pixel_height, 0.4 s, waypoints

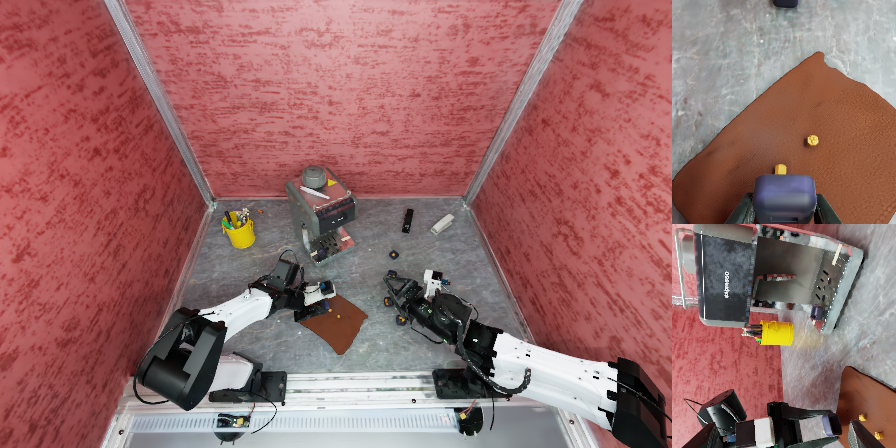R 159 683 350, -63 23 74, 30 95 -5, 65. L -36 807 345, 68 72 14, 17 3 -98, 30. Camera 870, 1 77 64, 100 -1 0

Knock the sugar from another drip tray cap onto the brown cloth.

R391286189500502501501 L317312047483498574489
